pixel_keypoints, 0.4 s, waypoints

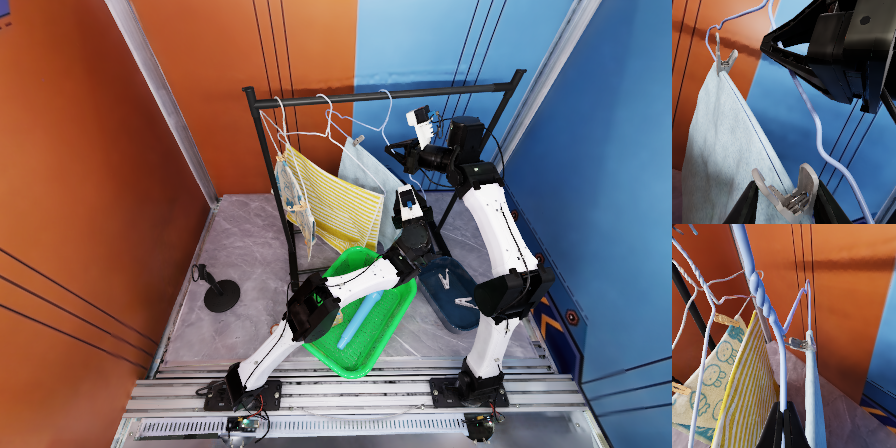R 143 -197 728, -82 -31 48, 57 -51 64, 3. L 189 -86 758, -12 -88 46, 93 -26 -25, 38. Camera 877, 0 -64 -77

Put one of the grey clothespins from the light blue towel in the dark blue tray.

R599402500553390504555388497 L583505496575442492558457501
